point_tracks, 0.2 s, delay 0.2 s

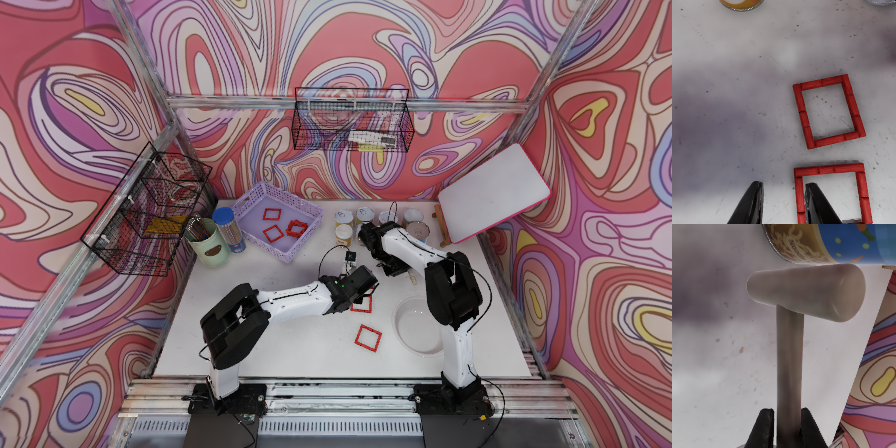R 240 143 922, 61 36 71, 75 -54 -38, 12. L 41 199 892, 12 3 99, 98 12 -13, 27. Camera 896, 1 -63 -78
0: (391.0, 257.1, 0.837)
1: (403.8, 269.2, 0.928)
2: (412.1, 264.6, 0.916)
10: (345.2, 293.6, 0.773)
11: (355.8, 286.5, 0.889)
12: (341.4, 284.4, 0.895)

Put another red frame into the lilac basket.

0: (390.9, 255.0, 0.837)
1: (404.4, 266.0, 0.928)
2: (409.6, 263.4, 0.920)
10: (353.2, 308.9, 0.781)
11: (360.1, 299.5, 0.899)
12: (345.6, 297.8, 0.902)
